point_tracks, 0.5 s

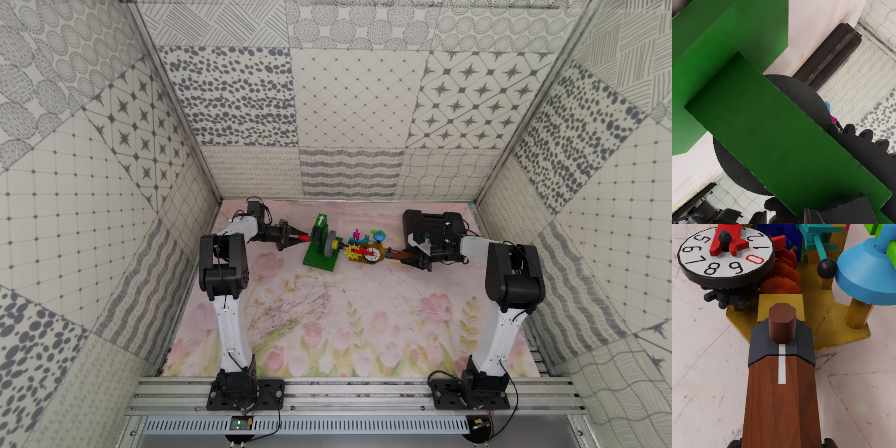R 246 117 970, -88 15 46, 20 -75 63, 32. L -116 47 967, 92 12 38, 19 -97 -15, 20. Camera 888, 2 -64 -77
0: (440.3, 253.4, 0.914)
1: (404.6, 262.8, 0.953)
2: (405.3, 250.8, 0.986)
10: (269.3, 233.6, 0.921)
11: (304.4, 231.7, 0.964)
12: (302.4, 242.5, 0.970)

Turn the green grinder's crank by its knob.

0: (440.3, 253.4, 0.914)
1: (404.8, 259.0, 0.963)
2: (405.1, 254.3, 0.976)
10: (268.2, 224.3, 0.891)
11: (304.1, 225.4, 0.933)
12: (303.1, 231.0, 0.937)
